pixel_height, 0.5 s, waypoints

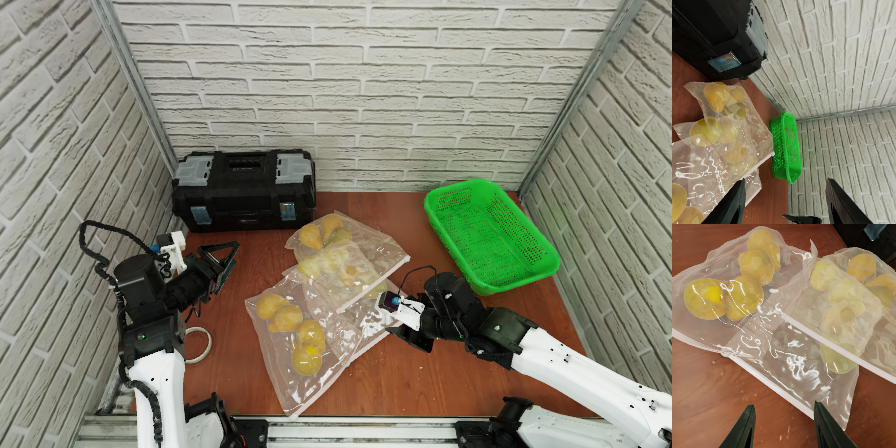R 133 728 321, -60 71 37, 33 -20 92, 42. L -210 601 403, 54 21 82, 35 -94 1, 56. Camera 895, 1 78 63, 100 -1 0

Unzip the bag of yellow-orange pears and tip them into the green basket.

R370343157496467489497 L233256313500504481496
